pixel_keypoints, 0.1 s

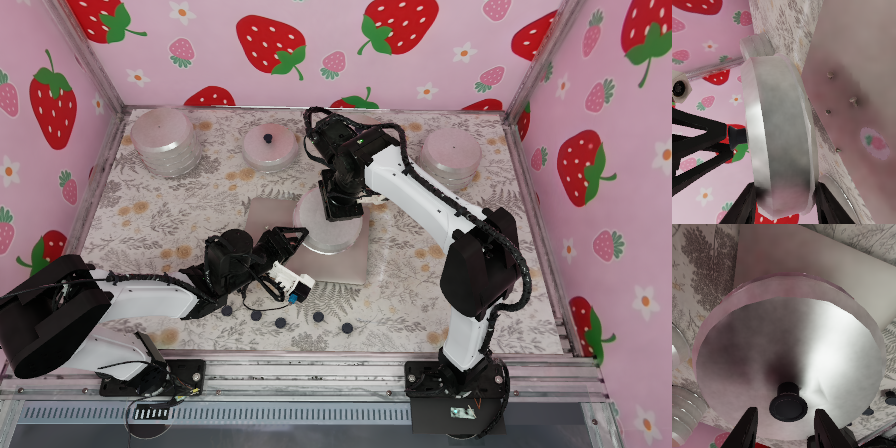R -9 -30 856, -24 34 91, 21 93 -30, 39. L -79 29 868, 68 -40 61, -42 47 77, 41. Camera 891, 2 -50 -87

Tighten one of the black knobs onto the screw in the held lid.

R522443475495456471505489485 L415540512455508504462491514
